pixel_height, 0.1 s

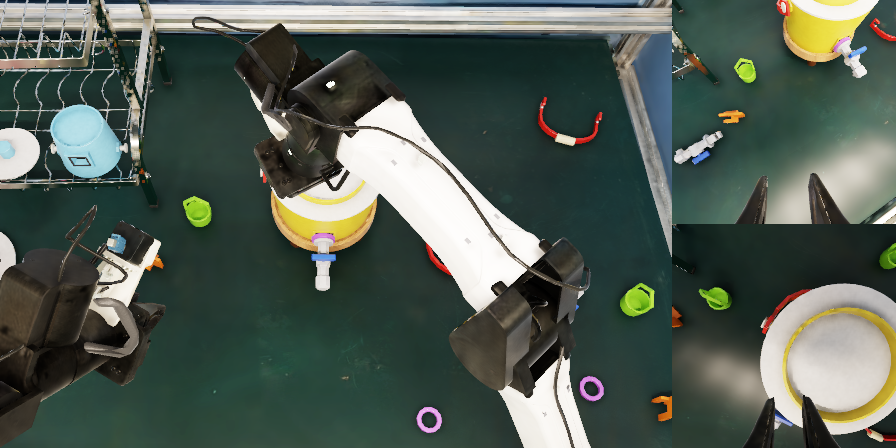R -15 682 396, -15 95 26, 86 -1 52, 21. L -179 677 217, 31 76 56, 88 -1 -48, 30. Camera 866, 4 90 43, 100 -5 0

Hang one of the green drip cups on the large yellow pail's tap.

R297171188501499501502 L142308189500500500501
